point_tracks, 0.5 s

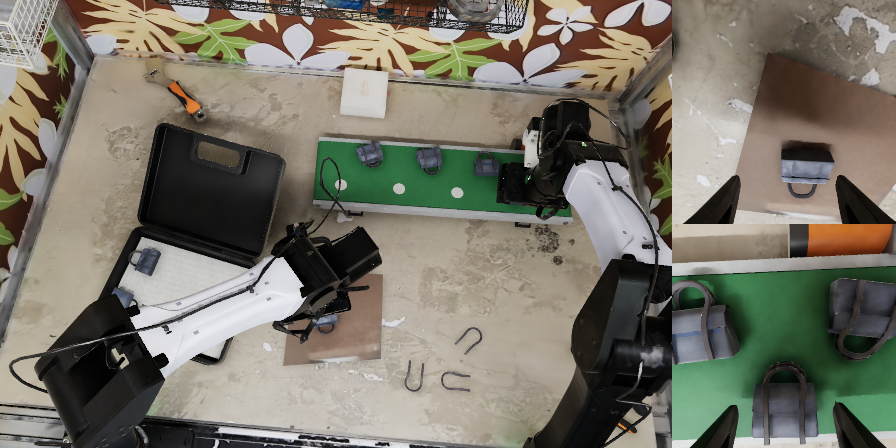R 331 -56 902, 2 10 99, 99 10 -3, 68. L -41 130 827, -4 28 96, 97 -21 10, 67. Camera 875, 1 -37 -93
0: (546.7, 180.5, 0.782)
1: (495.6, 190.7, 0.903)
2: (544.4, 195.7, 0.900)
10: (310.7, 291.5, 0.712)
11: (337.0, 296.5, 0.832)
12: (285.5, 308.5, 0.823)

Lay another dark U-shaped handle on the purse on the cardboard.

0: (542.3, 196.4, 0.732)
1: (489.1, 205.8, 0.852)
2: (541.3, 212.0, 0.849)
10: (250.8, 273.8, 0.712)
11: (276.9, 277.2, 0.834)
12: (237.4, 300.0, 0.818)
